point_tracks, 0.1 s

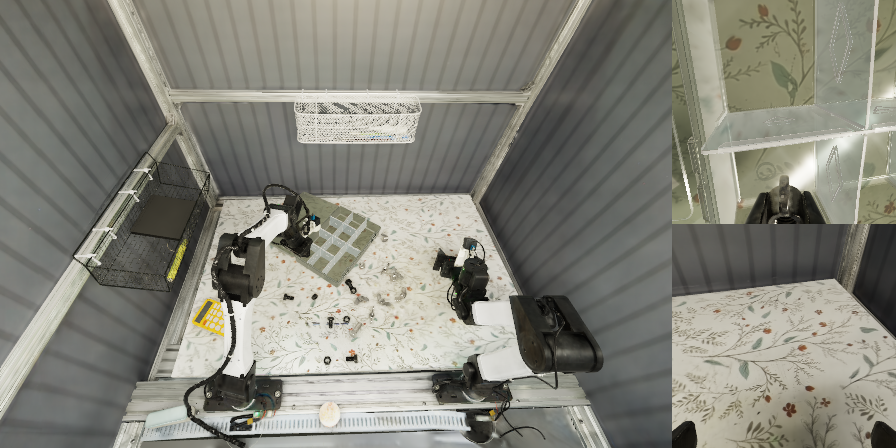R 393 99 907, 17 -54 82, 98 15 -11, 94. L -111 105 985, 28 56 78, 77 36 -53, 19. Camera 880, 0 -63 -77
0: (462.2, 279.5, 0.808)
1: (437.1, 251.0, 0.913)
2: (472.6, 256.7, 0.901)
10: (291.7, 235.8, 0.891)
11: (309.0, 255.5, 0.975)
12: (301.4, 251.0, 0.995)

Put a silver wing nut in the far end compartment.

0: (462.2, 279.4, 0.808)
1: (437.1, 251.0, 0.913)
2: (472.6, 256.7, 0.900)
10: (294.0, 237.2, 0.899)
11: (309.1, 255.0, 0.989)
12: (305.2, 252.7, 0.999)
